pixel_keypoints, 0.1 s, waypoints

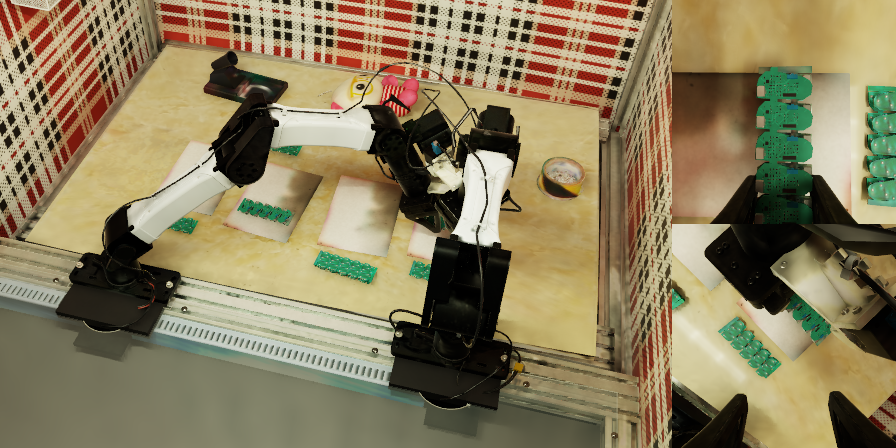R 226 -14 1251, -1 37 93, 81 -55 23, 58. L 195 -10 1395, 47 68 57, -24 71 -66, 36. Camera 1068, 0 -68 -73

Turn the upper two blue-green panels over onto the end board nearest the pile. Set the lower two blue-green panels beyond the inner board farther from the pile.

R645447497614515493649475497 L575429502597507505600483500
